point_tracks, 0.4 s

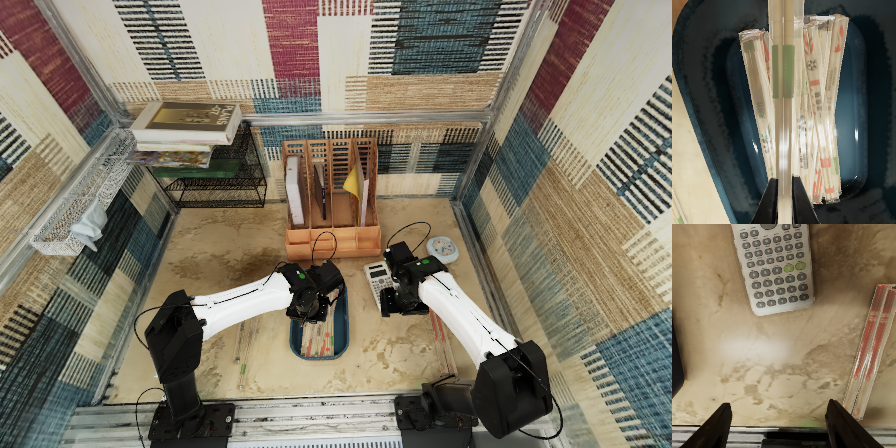R 174 233 828, 0 54 84, 100 -6 4, 70. L -70 254 856, 3 50 87, 99 13 -10, 9. Camera 915, -1 -63 -77
0: (408.6, 294.1, 0.727)
1: (383.5, 310.7, 0.826)
2: (416.1, 308.4, 0.829)
10: (306.4, 302.7, 0.752)
11: (316.1, 315.3, 0.854)
12: (306.1, 313.7, 0.857)

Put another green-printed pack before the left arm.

0: (386.7, 291.3, 0.734)
1: (364.5, 306.9, 0.835)
2: (397.1, 305.9, 0.836)
10: (280.4, 297.8, 0.720)
11: (292.4, 311.0, 0.823)
12: (285.3, 309.8, 0.825)
